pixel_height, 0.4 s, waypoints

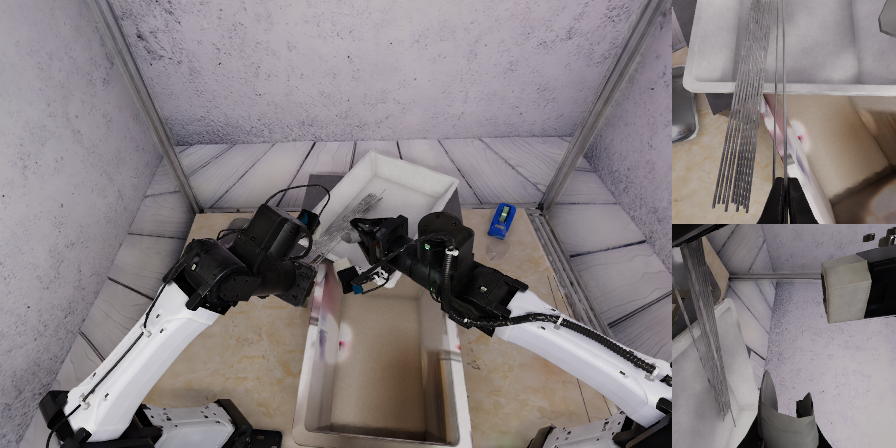R 22 495 443, -69 15 71, -10 -99 11, 21. L -80 561 385, 32 80 51, 86 -1 -52, 2. Camera 883, -3 74 68, 100 4 0

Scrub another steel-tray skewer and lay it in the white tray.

R359229383499500498497 L305283301499499502498
